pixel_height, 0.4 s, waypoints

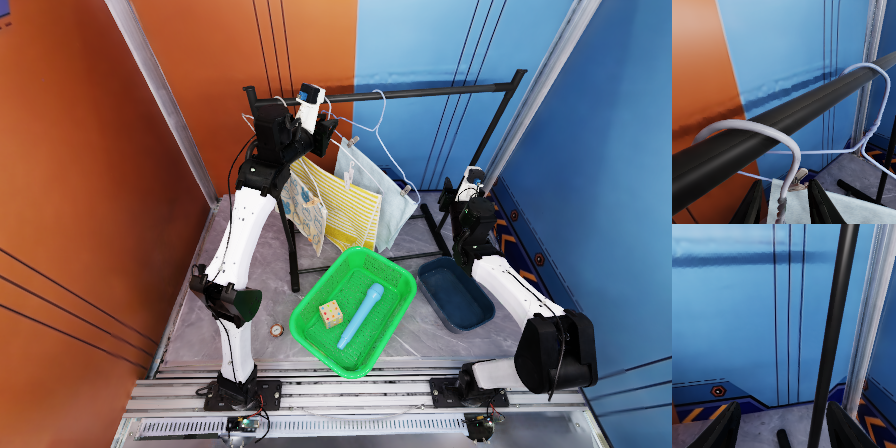R 347 528 595, 17 -7 98, 99 1 -17, 59. L -20 354 623, 59 1 81, 81 10 -58, 33. Camera 877, 0 77 64, 100 0 0

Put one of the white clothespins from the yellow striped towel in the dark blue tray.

R459168421504503501501 L328123515498499502467
